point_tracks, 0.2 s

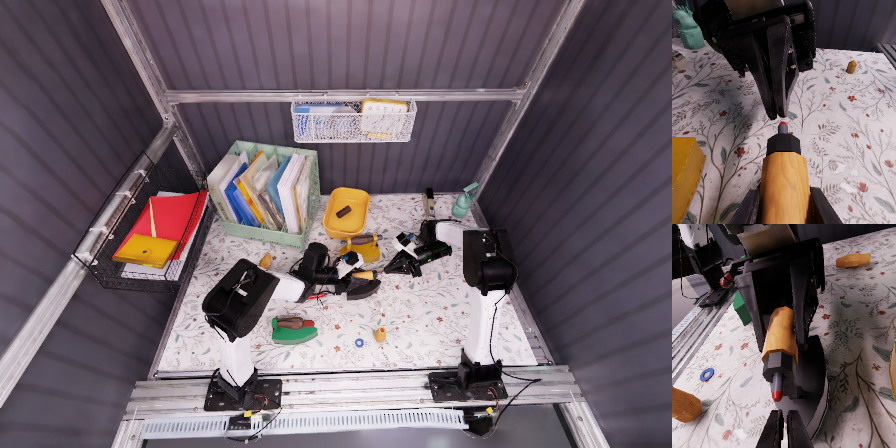R 169 146 883, -92 39 6, -19 -57 80, 1. L 85 168 876, 94 8 33, 16 75 -64, 28. Camera 883, 0 -63 -78
0: (423.5, 255.1, 0.875)
1: (389.6, 271.7, 0.874)
2: (387.4, 267.1, 0.892)
10: (326.8, 276.0, 0.836)
11: (364.2, 283.4, 0.860)
12: (360.9, 270.2, 0.891)

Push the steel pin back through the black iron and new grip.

0: (423.5, 255.0, 0.876)
1: (389.7, 271.7, 0.875)
2: (387.4, 267.0, 0.892)
10: (326.8, 275.9, 0.836)
11: (363.9, 281.9, 0.864)
12: (361.3, 271.7, 0.887)
